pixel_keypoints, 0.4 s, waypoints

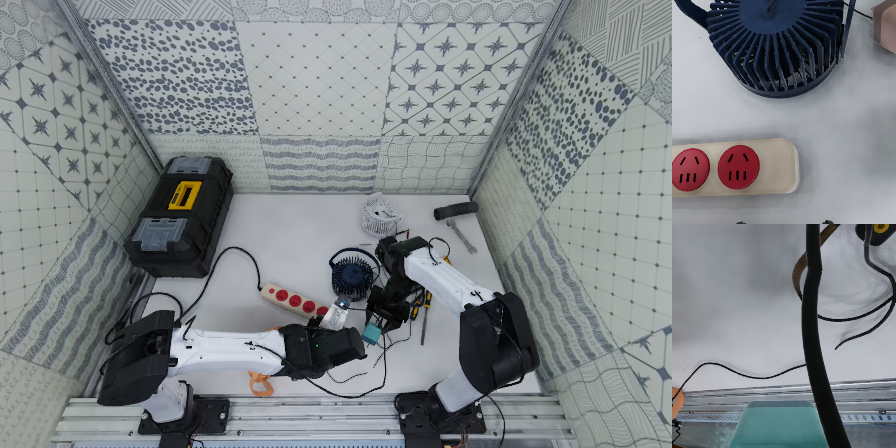R 100 256 777, -34 82 47, 89 44 -13, 40. L -8 253 785, 19 -11 97, 89 43 -13, 32. Camera 884, 0 -62 -78

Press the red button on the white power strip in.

R559593460538635484546640490 L472638529490630526477620526
